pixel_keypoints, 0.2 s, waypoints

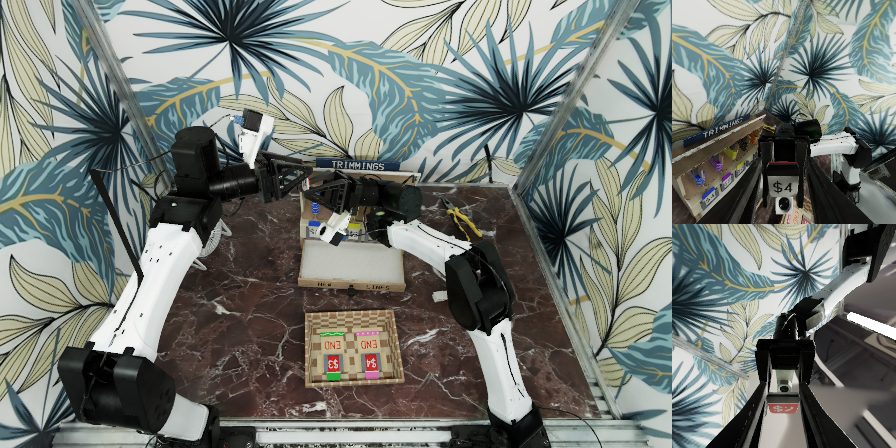R -54 -64 698, -89 0 -45, 41 40 -82, 31. L -63 -103 673, 90 -25 35, 42 40 -81, 44. Camera 879, 2 -62 -78

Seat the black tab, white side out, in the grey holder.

R526453500467444497475455503 L401437501470421513462411488
